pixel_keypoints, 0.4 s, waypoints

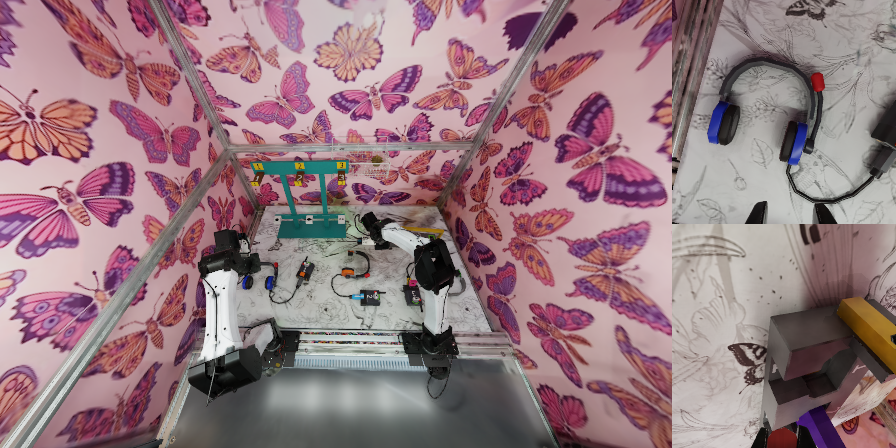R 242 89 950, 38 24 89, -2 -96 27, 14. L -321 162 723, -8 26 96, 97 -21 14, 23. Camera 872, -2 -63 -78

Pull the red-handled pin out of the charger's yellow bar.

R553521506556540491555535493 L404561500424560501409565499
